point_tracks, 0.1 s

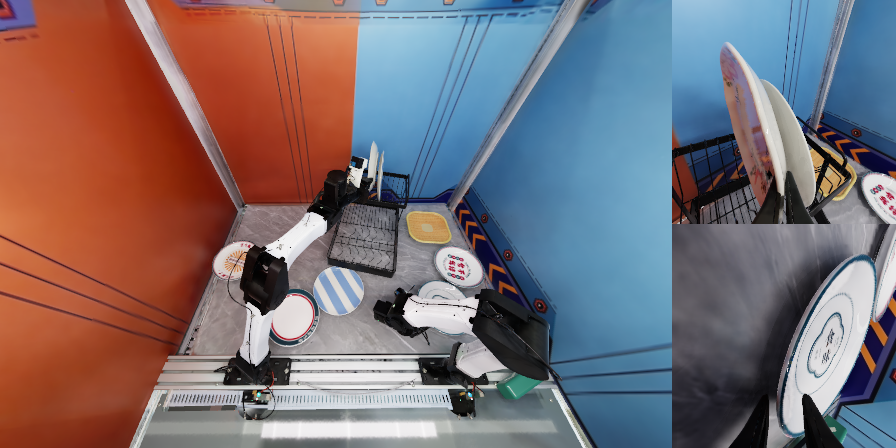R 319 336 719, 64 24 73, 64 -69 -34, 27. L 120 -157 724, 70 -51 50, 71 47 -53, 6. Camera 795, 0 -65 -76
0: (413.2, 321.9, 0.632)
1: (420.3, 321.6, 0.727)
2: (430.7, 314.6, 0.711)
10: (346.7, 194.8, 0.664)
11: (372.2, 181.7, 0.717)
12: (366.5, 179.1, 0.731)

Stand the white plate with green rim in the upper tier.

0: (413.2, 321.0, 0.638)
1: (420.4, 320.0, 0.734)
2: (430.9, 312.8, 0.717)
10: (347.7, 199.6, 0.686)
11: (371.2, 187.4, 0.746)
12: (366.9, 185.3, 0.756)
